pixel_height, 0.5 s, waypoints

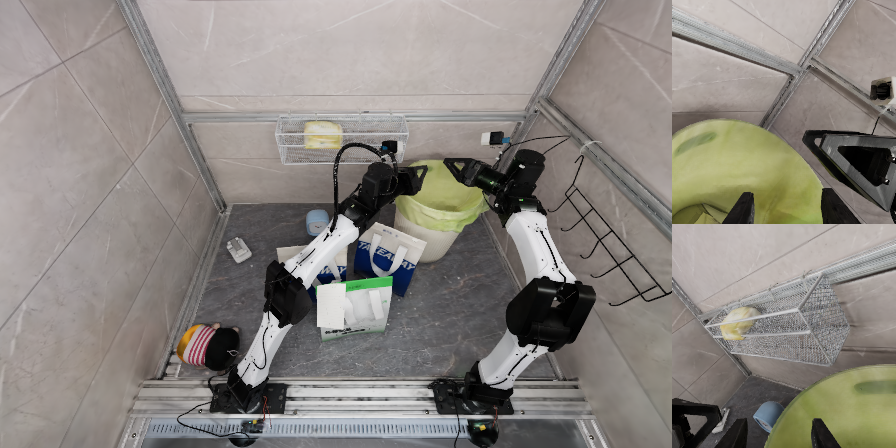R 324 475 635, -67 4 74, 66 49 57, 39. L 224 480 608, 75 -1 66, 55 -54 -64, 41. Camera 887, 0 76 65, 100 1 0

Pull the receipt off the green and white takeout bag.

R441181400493492494502 L417170410500500499501
